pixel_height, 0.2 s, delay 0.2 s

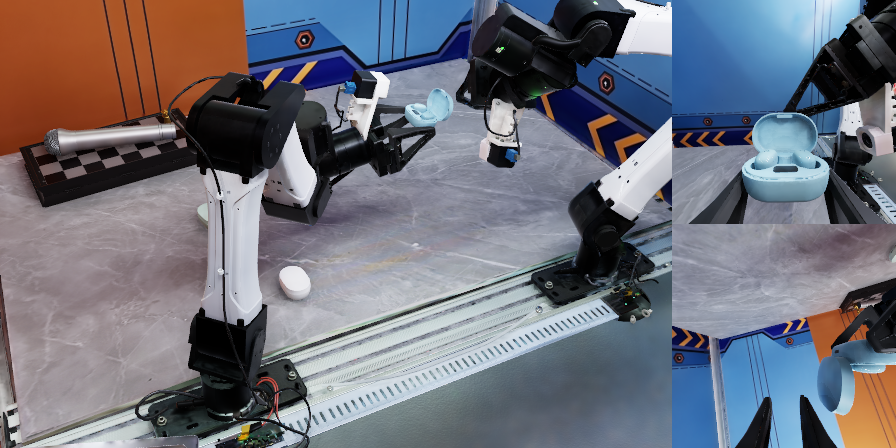R 203 522 986, -41 59 70, -91 -24 -33, 22. L 124 562 970, 92 -19 35, 36 0 -93, 57. Camera 790, 0 61 79, 100 0 0

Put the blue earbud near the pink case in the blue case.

R469099263498498500501 L417124228500500500489
